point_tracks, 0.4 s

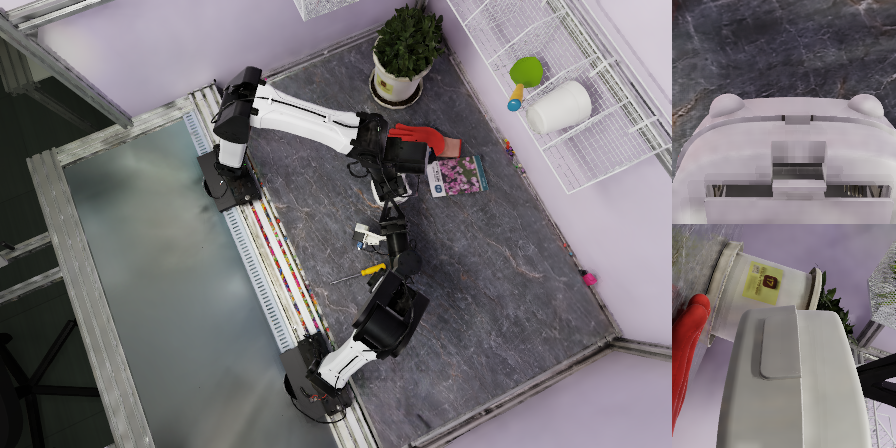R 147 -56 878, -13 -97 21, -33 -15 -93, 39. L 136 -108 838, 30 17 94, 26 93 -25, 71. Camera 941, 0 -19 -98
0: (398.7, 247.5, 0.854)
1: (393.1, 205.3, 0.906)
2: (389.2, 200.5, 0.851)
10: (381.9, 165.3, 0.725)
11: (395.2, 197.6, 0.826)
12: (384.5, 165.4, 0.849)

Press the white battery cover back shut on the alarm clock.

0: (398.7, 247.5, 0.854)
1: (391.8, 203.8, 0.888)
2: (390.5, 202.2, 0.869)
10: (381.1, 162.6, 0.714)
11: (396.7, 195.7, 0.813)
12: (385.4, 163.2, 0.837)
